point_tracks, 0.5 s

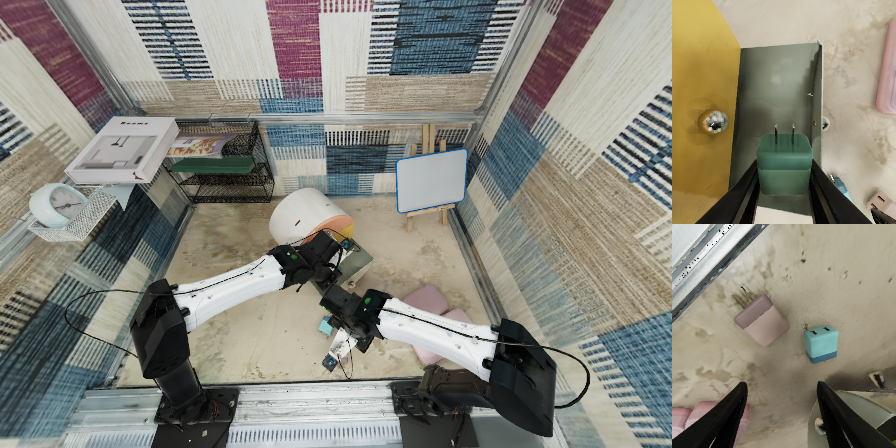R 34 302 690, -14 52 84, -79 -57 22, 73. L -14 146 748, 32 22 92, 65 65 -38, 41. Camera 800, -1 -63 -78
0: (357.2, 323.3, 0.589)
1: (361.6, 341.8, 0.680)
2: (335.1, 320.1, 0.700)
10: (315.7, 269.9, 0.637)
11: (337.9, 279.1, 0.736)
12: (325.1, 264.6, 0.759)

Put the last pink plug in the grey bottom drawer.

0: (357.5, 324.2, 0.587)
1: (364.2, 343.9, 0.675)
2: (336.1, 323.1, 0.697)
10: (317.4, 266.4, 0.645)
11: (338.8, 273.5, 0.745)
12: (328.2, 262.3, 0.764)
